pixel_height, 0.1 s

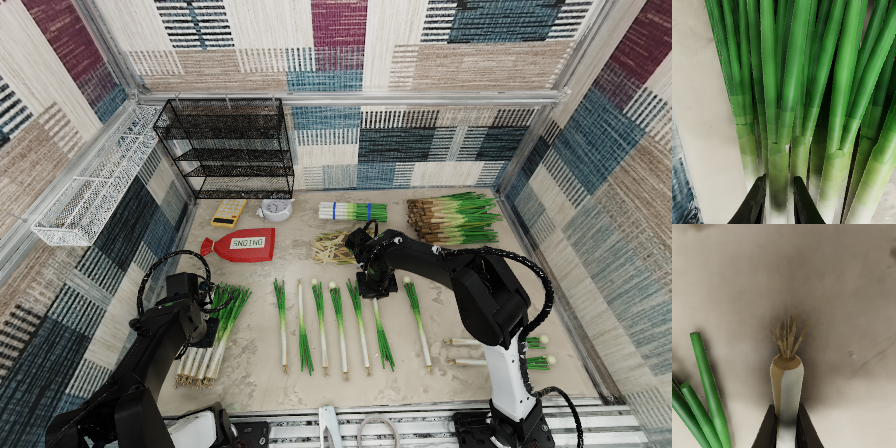R 99 785 371, 0 100 -1, 100 0 9, 13. L -355 750 250, -27 95 17, 96 28 -4, 21. Camera 798, -1 78 63, 100 1 0

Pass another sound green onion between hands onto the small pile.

R375293038500499499497 L197333064500500500501
